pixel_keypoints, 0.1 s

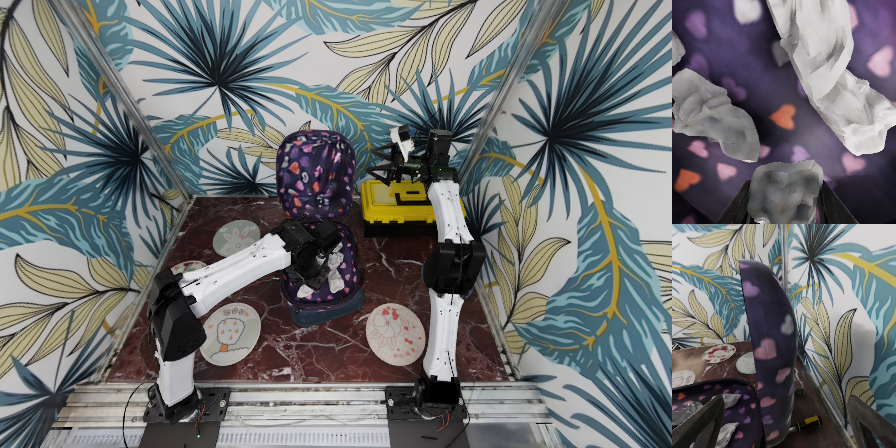R 111 -188 741, -97 -16 19, 24 -75 62, 93. L -69 163 720, 4 52 86, 87 40 -28, 45. Camera 799, 1 -62 -78

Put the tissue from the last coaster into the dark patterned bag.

R578414505534426501540390508 L473563519486594516469580513
